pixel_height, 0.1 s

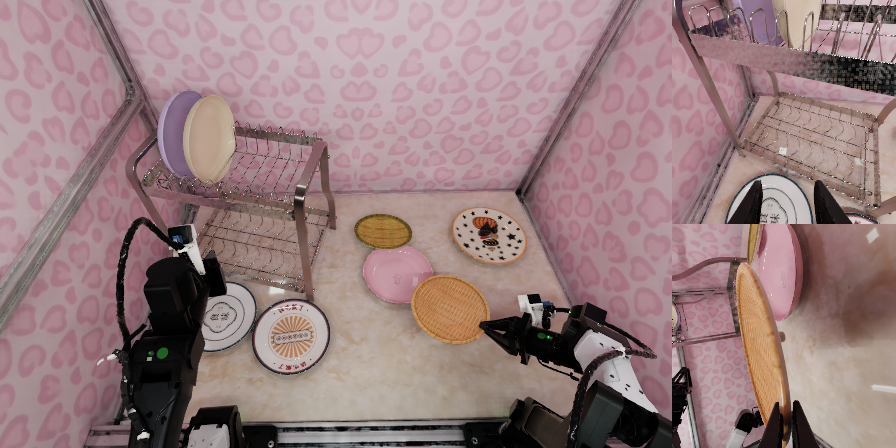R 328 768 325, -73 45 51, 37 89 -26, 6. L -276 581 395, -17 35 92, 98 1 17, 39. Camera 895, -1 77 64, 100 1 0

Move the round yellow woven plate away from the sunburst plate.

R511323125499528501494 L206258309500503500501
